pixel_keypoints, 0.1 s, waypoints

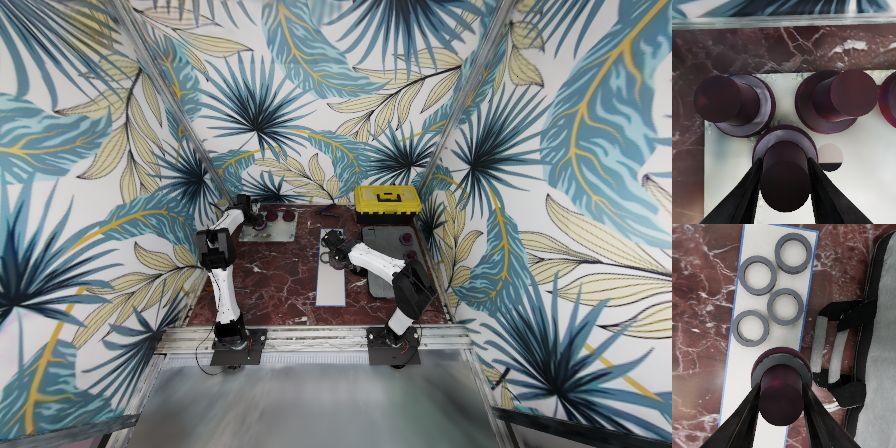R 15 164 876, -7 28 96, 99 -10 10, 41. L -438 -8 1069, -1 18 98, 100 2 0, 44. Camera 888, 2 -62 -79

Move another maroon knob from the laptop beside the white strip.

R512544500505548502510547499 L414493499425500498422501498
